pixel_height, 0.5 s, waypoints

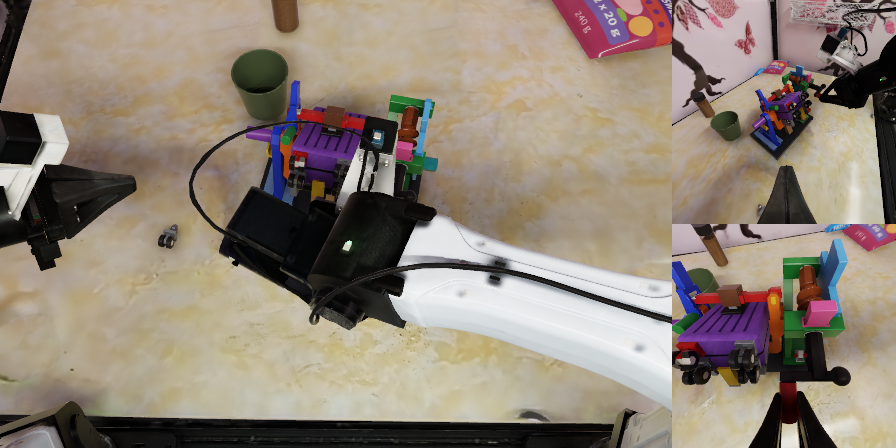R 31 550 258, 15 71 68, 97 1 -22, 14. L -216 479 254, 85 30 44, 46 0 -89, 0. Camera 712, -1 91 41, 100 1 0

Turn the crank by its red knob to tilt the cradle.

R370214156500499499496 L119186233500500500500
